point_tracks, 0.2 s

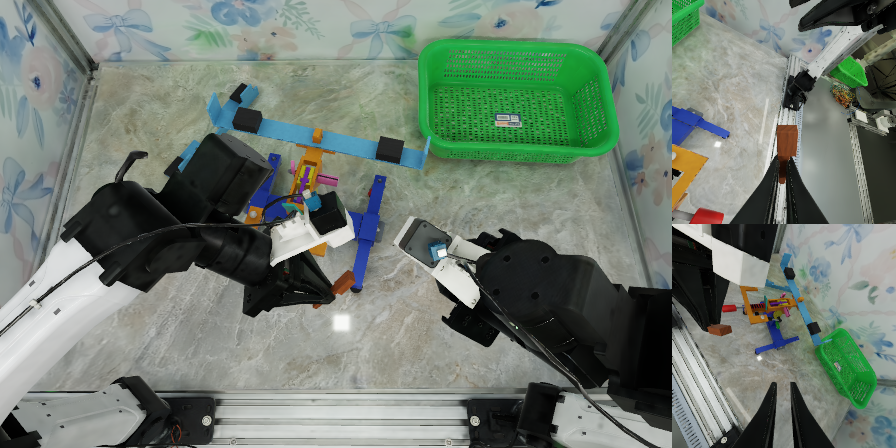R 114 36 504, -42 -31 85, 54 -84 -4, 15. L -15 80 552, 76 44 48, 8 67 -74, 9. Camera 844, -1 -39 -92
0: (526.8, 308.8, 0.402)
1: (432.5, 270.5, 0.505)
2: (450.1, 243.4, 0.503)
10: (235.7, 250.5, 0.494)
11: (324.2, 301.8, 0.541)
12: (322.7, 282.7, 0.563)

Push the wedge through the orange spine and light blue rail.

0: (515.7, 311.6, 0.401)
1: (424.9, 279.1, 0.507)
2: (438.7, 245.0, 0.501)
10: (235.7, 250.5, 0.494)
11: (324.0, 298.7, 0.544)
12: (322.9, 285.6, 0.559)
